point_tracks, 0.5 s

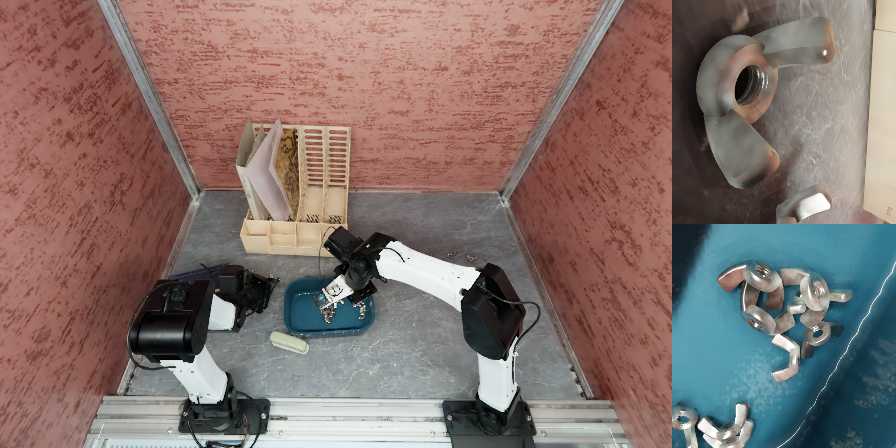R 32 179 881, -18 50 85, -53 -78 34, 32. L -191 176 984, 39 -18 91, 23 -93 -28, 8. Camera 896, 0 -63 -78
0: (358.9, 274.6, 0.779)
1: (353.5, 299.5, 0.872)
2: (343.0, 282.9, 0.890)
10: (246.4, 298.3, 0.876)
11: (272.7, 278.8, 0.980)
12: (271.0, 287.1, 0.988)

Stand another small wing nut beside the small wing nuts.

0: (358.7, 274.4, 0.779)
1: (353.1, 299.2, 0.873)
2: (342.6, 282.6, 0.890)
10: (246.4, 297.5, 0.876)
11: (272.5, 278.0, 0.981)
12: (271.0, 285.1, 0.988)
